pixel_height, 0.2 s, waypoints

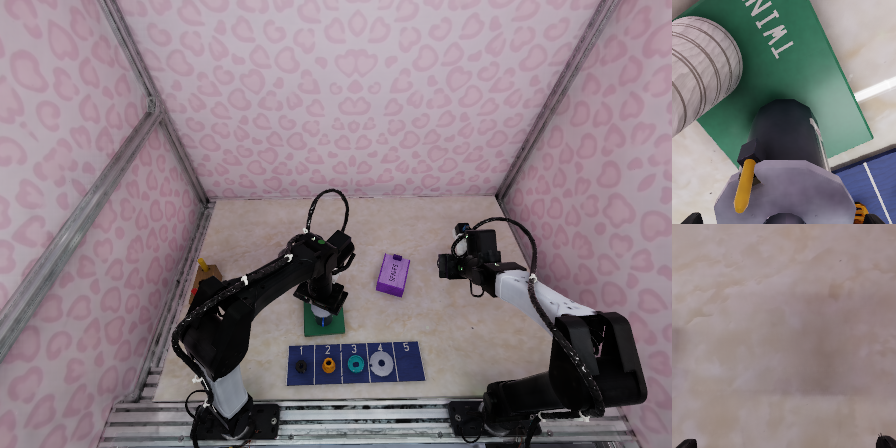R 337 777 497, -3 78 63, 100 0 5, 80. L -45 774 365, -1 100 -2, 90 0 -43, 76. Camera 884, -1 77 64, 100 1 0

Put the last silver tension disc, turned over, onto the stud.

R447274102491492496499 L321300145500500500500
